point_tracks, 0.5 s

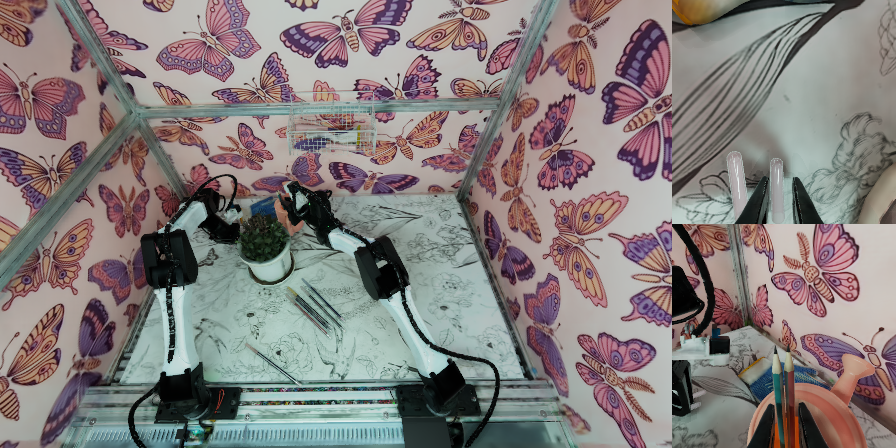R -178 -79 1002, -77 -41 49, 63 -61 49, 19. L -361 68 1057, 32 50 81, 93 -2 -36, 17. Camera 864, -2 -64 -77
0: (310.2, 214.7, 0.943)
1: (281.4, 204.6, 0.992)
2: (289.4, 198.2, 1.011)
10: (217.5, 226.4, 0.961)
11: (242.8, 242.4, 1.051)
12: (234.6, 242.3, 1.064)

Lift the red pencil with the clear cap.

0: (322.4, 218.0, 0.869)
1: (291.0, 210.3, 0.926)
2: (300.9, 202.2, 0.949)
10: (202.4, 221.4, 0.882)
11: (234.8, 235.4, 0.973)
12: (223.1, 235.8, 0.993)
